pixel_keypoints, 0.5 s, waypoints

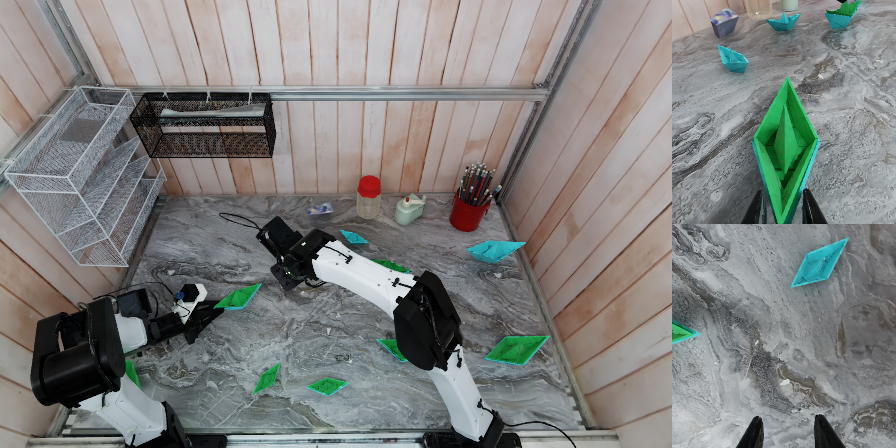R -103 116 920, -18 22 96, 79 -54 27, 32. L -298 210 935, 76 -21 61, 59 63 -51, 19. Camera 901, -1 -65 -76

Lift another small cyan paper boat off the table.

R456558505449560516470546504 L333658510385637513380624509
